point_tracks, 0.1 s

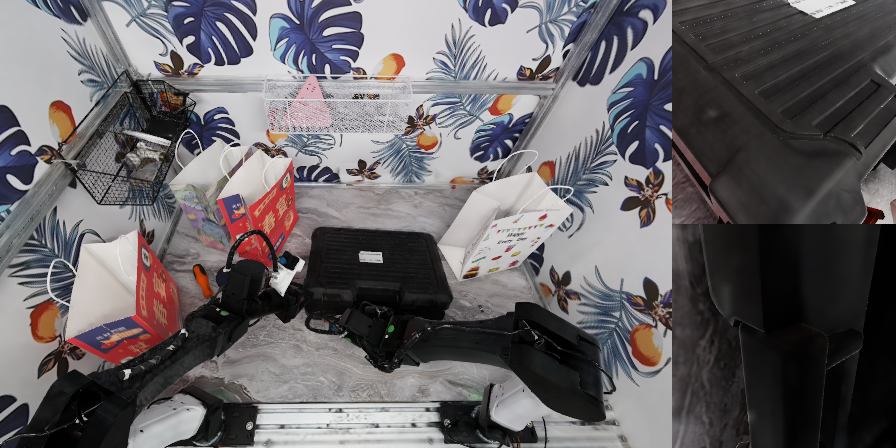R 101 243 789, 3 -3 100, 5 -100 -4, 28. L -77 169 749, 69 -2 72, 68 36 -64, 37. Camera 808, 2 -63 -78
0: (380.1, 336.2, 0.669)
1: (374.4, 326.6, 0.790)
2: (375.4, 308.5, 0.788)
10: (262.9, 302.9, 0.663)
11: (312.2, 298.6, 0.731)
12: (298.0, 286.9, 0.768)

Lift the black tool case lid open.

0: (376.2, 341.8, 0.665)
1: (367.5, 330.5, 0.784)
2: (367.2, 322.6, 0.786)
10: (262.3, 275.4, 0.636)
11: (315.3, 268.9, 0.697)
12: (301.0, 260.9, 0.737)
